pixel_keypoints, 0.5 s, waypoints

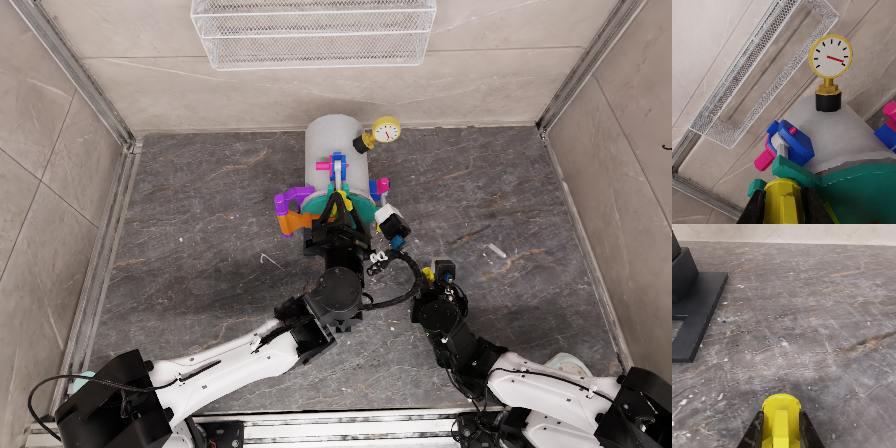R 195 114 800, -3 -61 79, 100 -3 1, 21. L 8 -33 630, -1 -90 43, 63 33 70, 22. Camera 838, 0 -45 -89

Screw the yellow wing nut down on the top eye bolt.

R607651500586582500600581500 L506573501498476498507463506
